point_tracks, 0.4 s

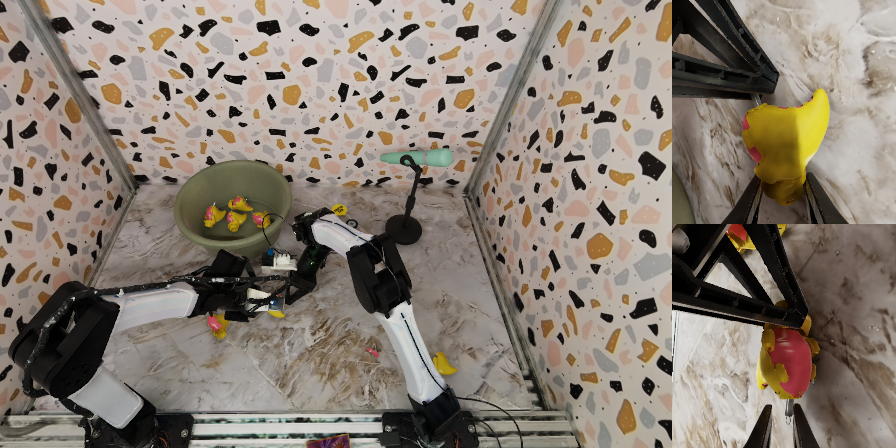R -122 195 936, -49 84 22, -7 -29 95, 15. L -200 206 927, 37 30 88, -10 95 -28, 30. Camera 876, 3 -65 -76
0: (311.1, 260.7, 0.909)
1: (289.2, 301.4, 0.919)
2: (289.9, 294.9, 0.953)
10: (229.9, 297.6, 0.822)
11: (257.7, 312.8, 0.920)
12: (260.8, 293.2, 0.935)

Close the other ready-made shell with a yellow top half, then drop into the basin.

0: (312.2, 259.2, 0.909)
1: (291.4, 299.9, 0.924)
2: (292.1, 293.3, 0.956)
10: (229.2, 299.3, 0.824)
11: (257.2, 308.8, 0.926)
12: (258.5, 301.0, 0.932)
